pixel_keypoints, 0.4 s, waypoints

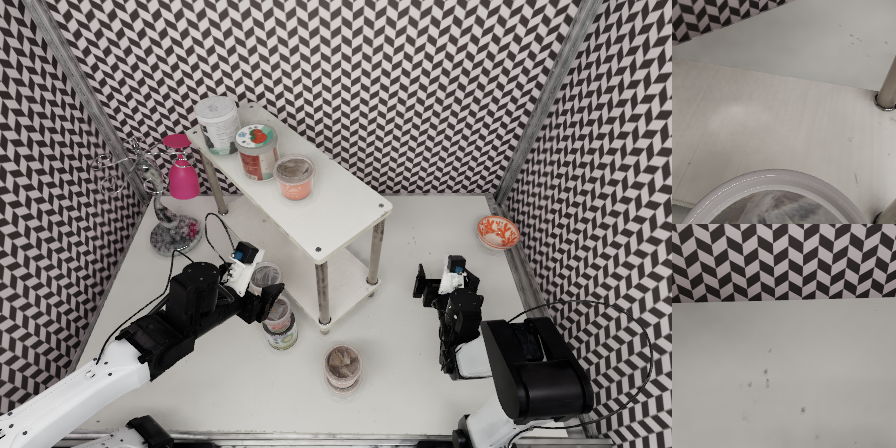R 252 110 890, 3 -64 77, 100 2 -2, 90. L -145 113 758, 52 -28 81, 82 44 -37, 71. Camera 883, -1 -64 -77

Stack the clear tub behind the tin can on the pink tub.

R614629500 L387644496442611499426590481
